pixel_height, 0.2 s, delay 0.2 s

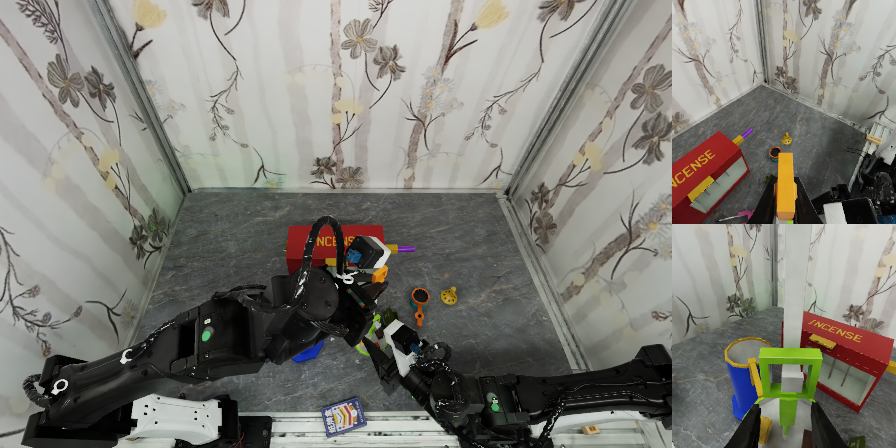R 81 641 250, -64 14 76, 76 -3 65, 35. L 69 466 262, 73 35 58, 62 -1 -78, 13. Camera 891, 1 77 63, 100 -1 0

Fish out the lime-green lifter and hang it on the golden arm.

R373333252500500503501 L377285424500500500487
